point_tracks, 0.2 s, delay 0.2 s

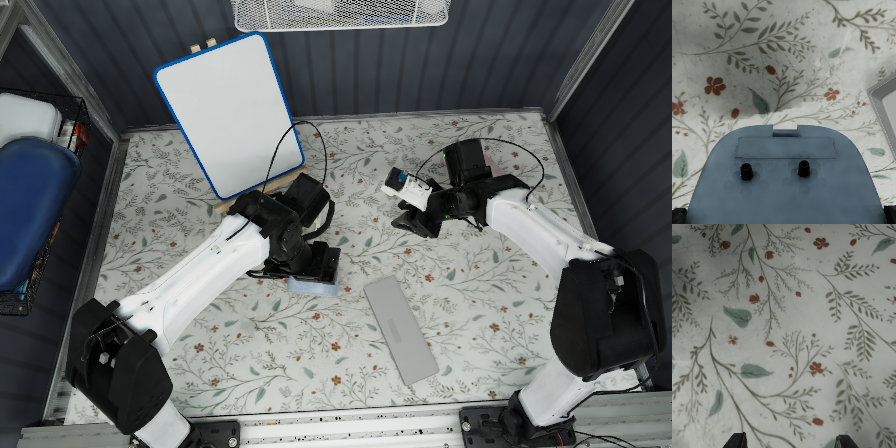R 134 -19 827, -61 14 78, 36 -83 42, 40. L -49 95 756, 22 44 87, 96 5 -27, 87. Camera 836, -2 -45 -89
0: (448.4, 204.8, 0.733)
1: (396.4, 226.8, 0.814)
2: (404.8, 203.2, 0.839)
10: (289.9, 249.8, 0.651)
11: (337.4, 276.2, 0.742)
12: (284.0, 271.4, 0.770)

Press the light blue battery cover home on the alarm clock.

0: (447.7, 205.3, 0.735)
1: (396.0, 227.7, 0.816)
2: (404.4, 204.0, 0.842)
10: (300.9, 248.4, 0.649)
11: (339.2, 281.4, 0.740)
12: (287.8, 288.5, 0.744)
